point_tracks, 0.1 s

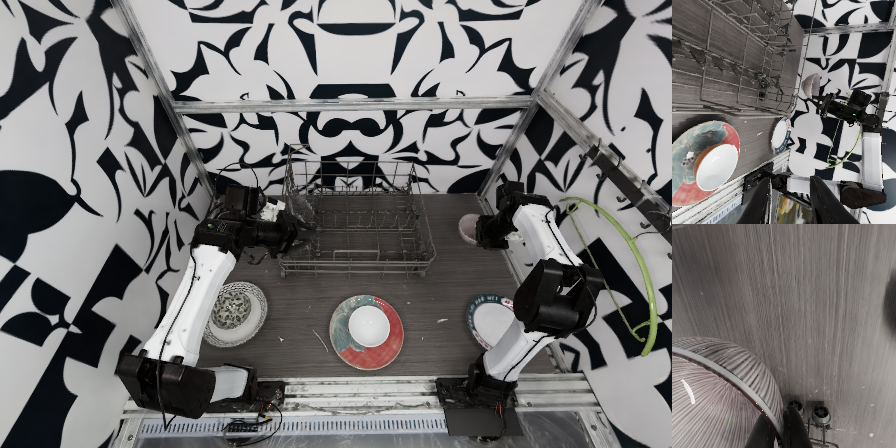R 451 58 886, 2 42 91, -5 91 -42, 5. L -67 29 700, 78 7 62, 48 -70 -53, 26. Camera 885, 0 -63 -78
0: (499.9, 226.7, 0.778)
1: (479.8, 238.9, 0.892)
2: (481.0, 246.2, 0.881)
10: (262.6, 233.6, 0.626)
11: (312.6, 229.6, 0.687)
12: (304.7, 242.1, 0.712)

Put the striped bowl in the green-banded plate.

0: (512.0, 246.6, 0.731)
1: (491.4, 258.7, 0.843)
2: (491.5, 265.1, 0.834)
10: (262.7, 233.6, 0.626)
11: (312.7, 229.5, 0.687)
12: (304.7, 242.2, 0.712)
